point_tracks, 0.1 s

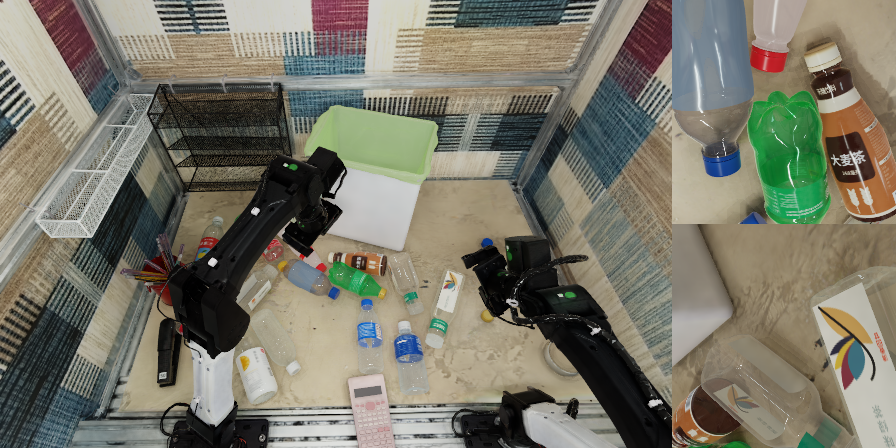R 308 113 778, -15 -4 99, 48 87 11, 87. L -43 28 796, 8 43 90, 59 -75 30, 78. Camera 868, -2 -63 -78
0: (510.8, 287.6, 0.660)
1: (465.3, 254.5, 0.772)
2: (486.6, 296.2, 0.784)
10: (308.9, 212.4, 0.687)
11: (329.7, 220.3, 0.811)
12: (303.2, 253.6, 0.781)

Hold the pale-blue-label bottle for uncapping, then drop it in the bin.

0: (504.9, 283.6, 0.661)
1: (461.4, 248.0, 0.771)
2: (480.8, 290.3, 0.787)
10: (310.1, 223.1, 0.700)
11: (326.6, 234.3, 0.823)
12: (301.4, 266.6, 0.783)
